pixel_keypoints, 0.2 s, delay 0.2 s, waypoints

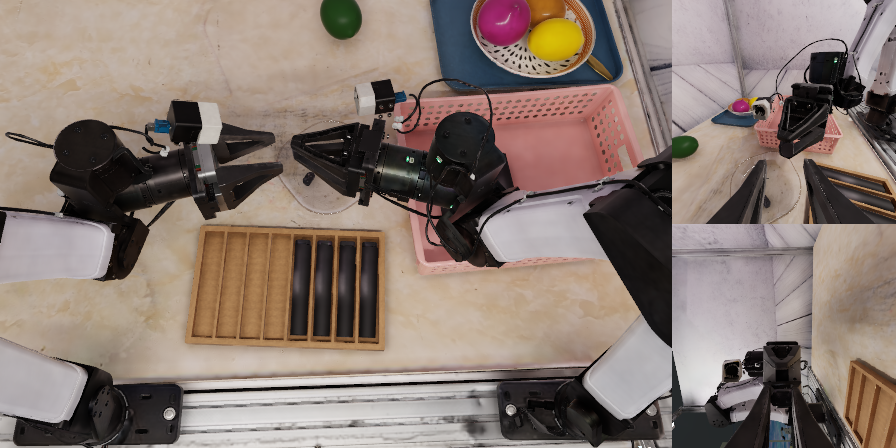R -37 -88 604, -97 -22 8, -1 38 93, 19. L -81 -82 599, 97 -23 12, 26 90 -36, 33. Camera 710, 1 -36 -93

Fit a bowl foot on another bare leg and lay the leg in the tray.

R567423502469380509470400498 L338431503444428501434367503
